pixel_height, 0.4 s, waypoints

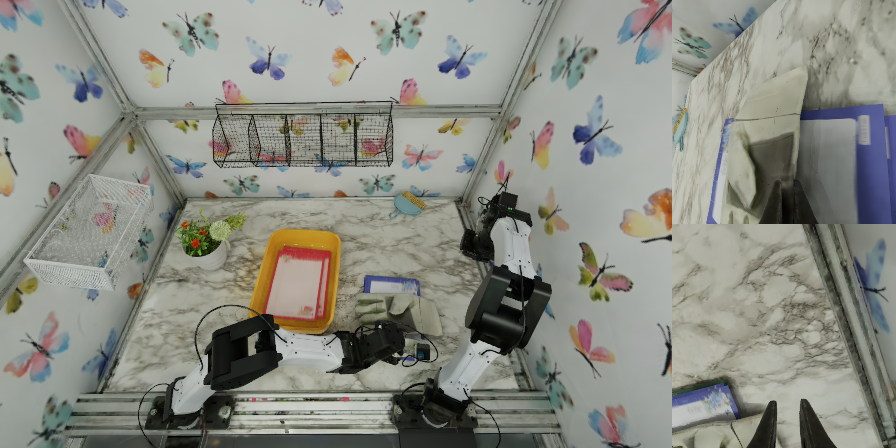R 392 750 496, 3 96 27, 92 7 -37, 19. L 177 843 298, 66 57 49, 0 65 -76, 9. Camera 901, -1 77 63, 100 1 0

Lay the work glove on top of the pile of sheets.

R471255152500500500501 L400338042491501503491
